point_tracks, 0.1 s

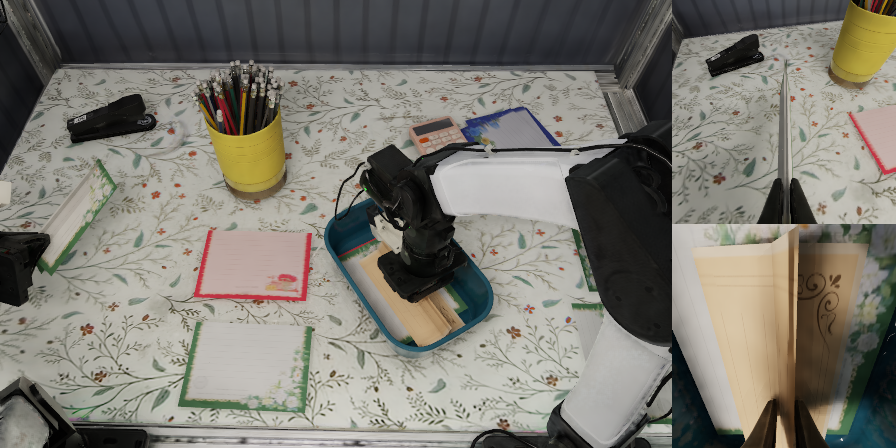R 116 97 756, 4 59 81, 86 -42 27, 13. L -383 22 678, 25 -39 89, 96 21 -18, 4. Camera 704, -2 -58 -82
0: (425.0, 245.3, 0.659)
1: (407.4, 297.3, 0.752)
2: (426.2, 286.8, 0.760)
10: (-46.2, 288.0, 0.571)
11: (45.3, 243.5, 0.676)
12: (29.5, 239.4, 0.680)

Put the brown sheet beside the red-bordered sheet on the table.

0: (425.3, 248.4, 0.661)
1: (411.3, 298.6, 0.755)
2: (423.1, 292.2, 0.760)
10: (-46.1, 288.1, 0.571)
11: (44.2, 243.5, 0.676)
12: (30.8, 240.0, 0.680)
